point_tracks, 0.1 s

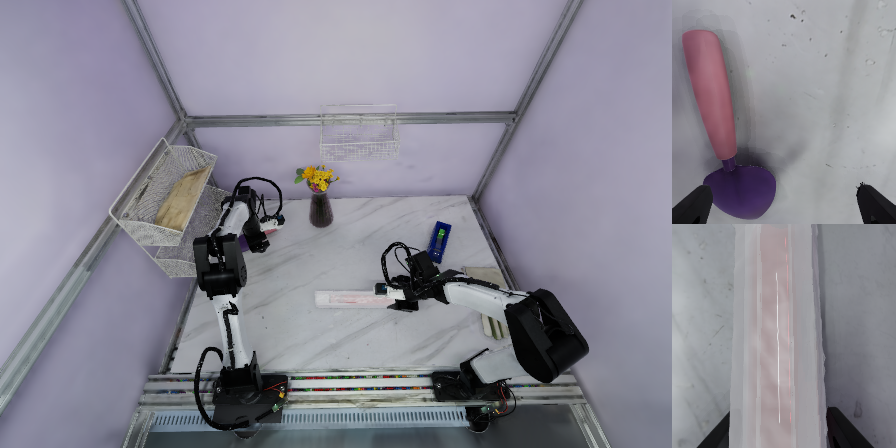R 176 241 899, -51 39 77, 0 -89 46, 56. L -292 60 1030, -3 49 87, 46 78 -42, 93. Camera 888, -1 -65 -76
0: (416.9, 290.2, 0.807)
1: (391.1, 309.9, 0.882)
2: (389.1, 286.4, 0.917)
10: (250.2, 224.5, 0.925)
11: (263.3, 252.4, 1.007)
12: (253.0, 228.2, 1.054)

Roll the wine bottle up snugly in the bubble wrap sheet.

0: (417.3, 290.6, 0.807)
1: (391.1, 309.3, 0.882)
2: (388.9, 289.1, 0.912)
10: (245.7, 218.2, 0.920)
11: (261.6, 243.8, 1.011)
12: (249.7, 219.4, 1.050)
